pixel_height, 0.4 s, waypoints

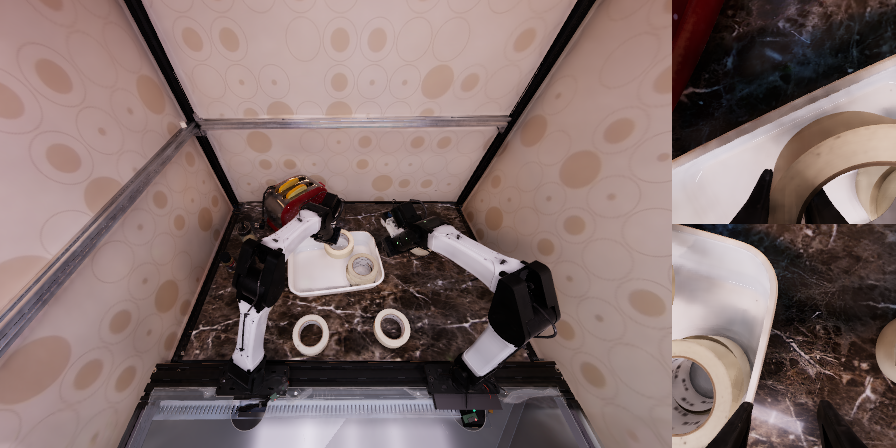R 202 666 444, -16 91 38, 93 0 37, 44. L -29 697 500, 9 95 31, 95 1 -31, 24. Camera 797, 0 77 64, 100 0 0

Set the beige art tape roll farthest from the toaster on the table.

R358268124491469494501 L289255142500455499485
